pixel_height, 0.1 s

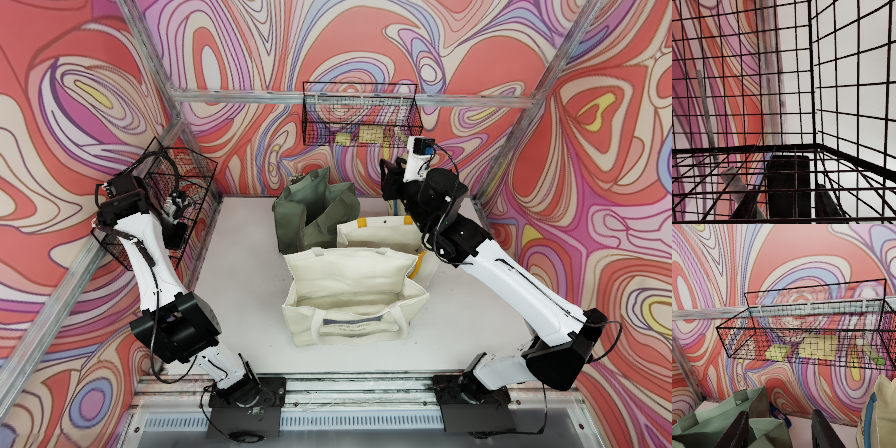R 135 414 520, -31 -1 95, 94 16 31, 42. L -423 612 429, -18 92 35, 97 22 -8, 34. Camera 886, 1 78 63, 100 -1 0

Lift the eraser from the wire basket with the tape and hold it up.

R391163472500500500501 L175241275501500500491
